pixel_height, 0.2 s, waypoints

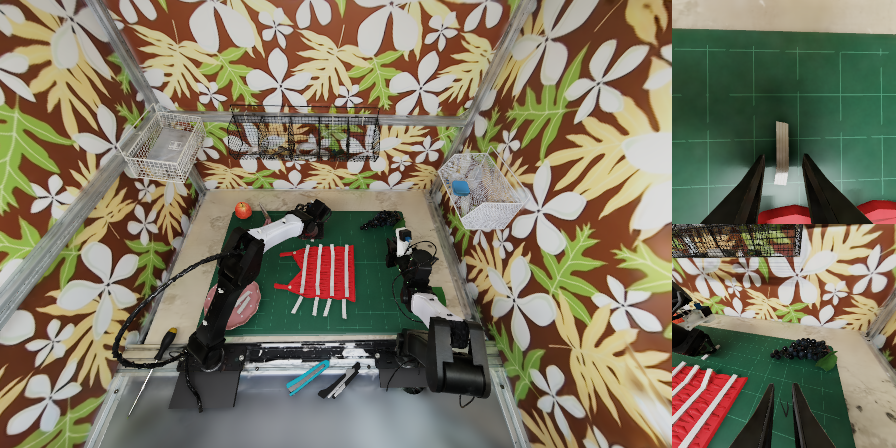R 214 724 468, -25 21 94, 97 0 26, 20. L -80 854 585, 2 90 44, 100 -3 1, 36. Camera 880, 2 80 60, 100 -2 0

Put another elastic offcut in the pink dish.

R391241156500500500499 L313235016500499504500
